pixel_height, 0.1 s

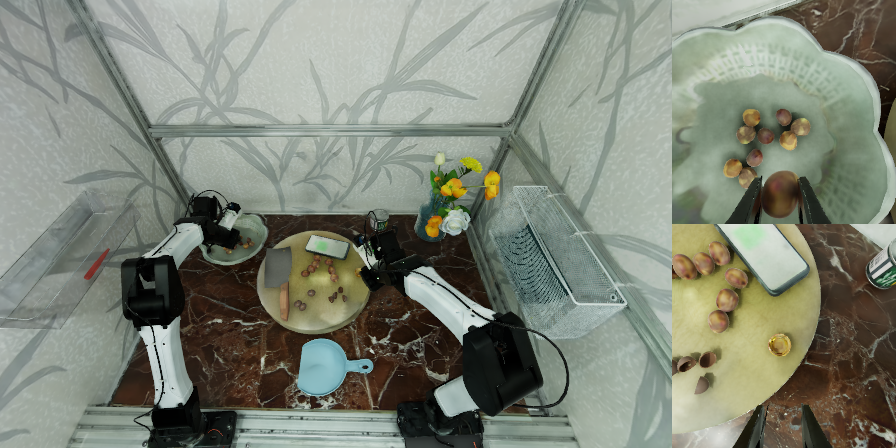R 88 743 469, -22 82 53, 82 -13 56, 28. L -374 796 646, 15 84 51, 94 4 -35, 25. Camera 888, -2 75 67, 100 2 0

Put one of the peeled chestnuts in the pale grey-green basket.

R363280139475487483499 L235239088500497501496
